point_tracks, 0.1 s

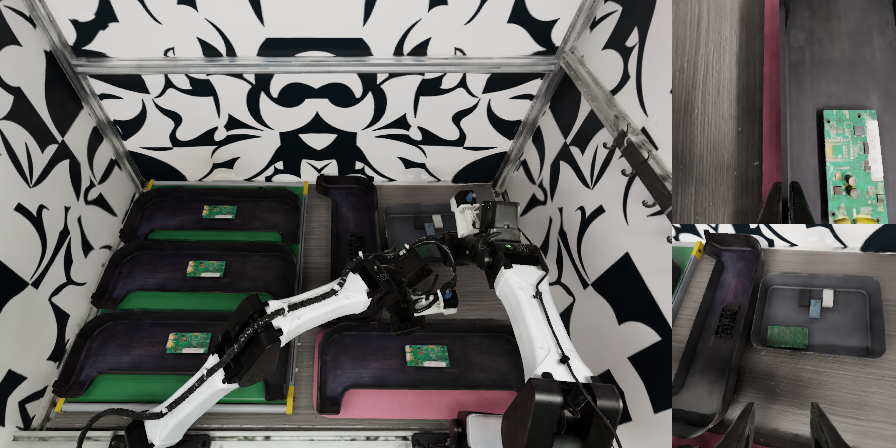R 249 44 846, -18 -6 98, 98 -7 18, 37. L 191 232 878, 53 58 62, -1 74 -68, 4. Camera 911, 1 -61 -79
0: (478.7, 251.0, 0.728)
1: (436.9, 244.8, 0.841)
2: (461.0, 242.8, 0.851)
10: (396.9, 302.0, 0.803)
11: (420.2, 330.4, 0.870)
12: (418.8, 320.9, 0.886)

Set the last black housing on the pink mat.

0: (478.6, 250.9, 0.728)
1: (437.1, 244.8, 0.841)
2: (460.8, 242.8, 0.851)
10: (392.5, 299.7, 0.787)
11: (416.5, 328.3, 0.855)
12: (415.4, 320.2, 0.868)
